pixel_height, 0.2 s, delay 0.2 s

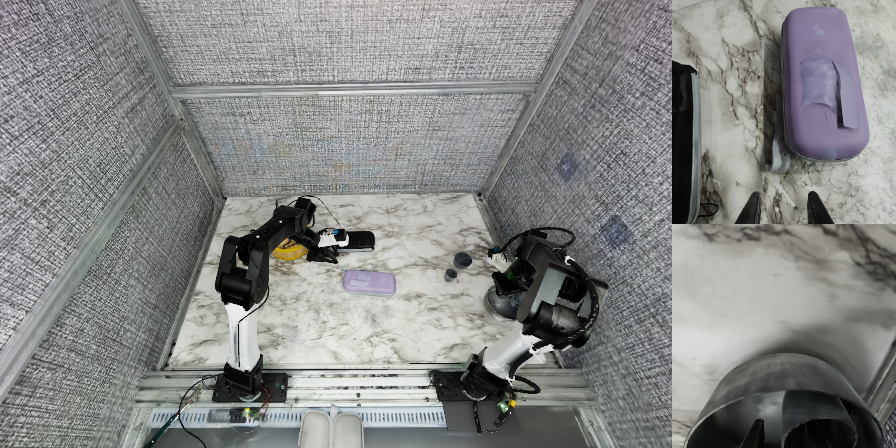R 514 834 401, 6 100 2, 98 -6 17, 23. L -21 787 508, 68 72 -11, -13 -3 -99, 26. Camera 885, -2 77 64, 100 2 0

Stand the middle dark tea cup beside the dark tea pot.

R503292050500500500494 L335257098500500500501
